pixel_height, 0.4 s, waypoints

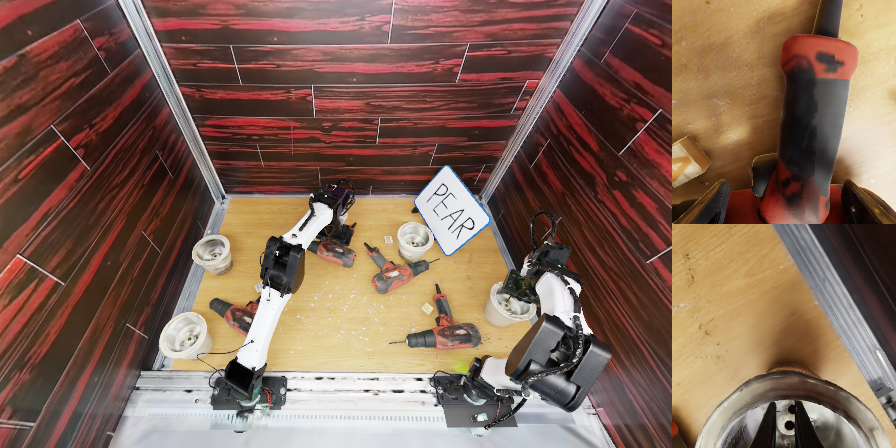R 527 788 378, 18 93 32, 85 1 -52, 13. L -6 852 608, 11 98 14, 94 -6 -34, 75. Camera 897, -1 78 63, 100 1 0

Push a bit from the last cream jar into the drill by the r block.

R513294097498502499499 L338231104510498494501
